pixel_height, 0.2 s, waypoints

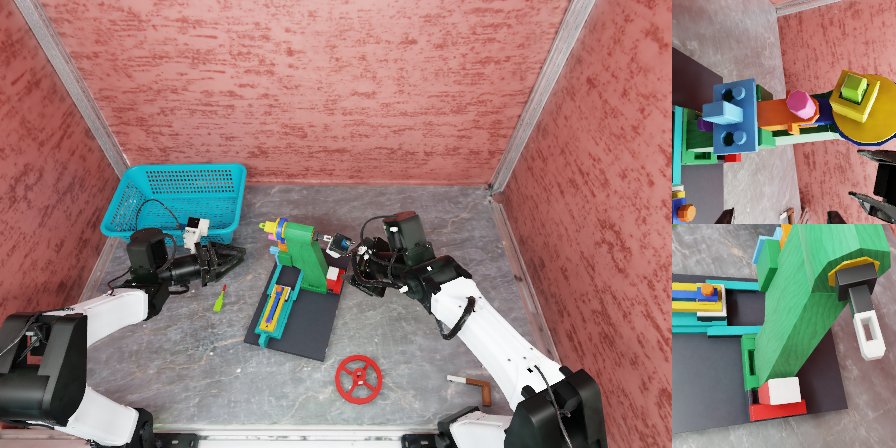R 36 672 435, -60 65 47, 35 -32 88, 49. L -211 709 482, 88 20 44, 28 -95 -13, 40. Camera 882, 1 78 63, 100 -1 0

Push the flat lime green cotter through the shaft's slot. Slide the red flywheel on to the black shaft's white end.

R358275202481524491501 L234270138504489527501
